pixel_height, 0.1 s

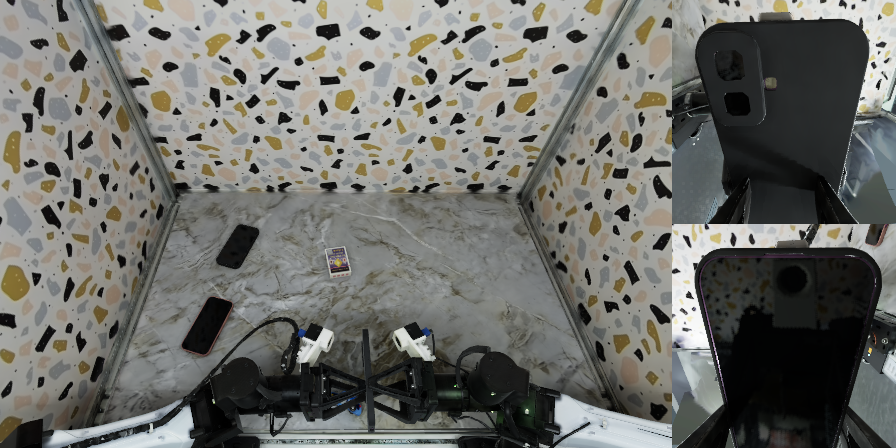R 71 634 190, -100 1 2, 1 100 -1, 75. L 45 638 191, 100 -7 2, -7 -100 0, 42. Camera 889, 1 76 65, 100 -1 0

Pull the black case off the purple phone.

R372394253500499499498 L360393251501502501499
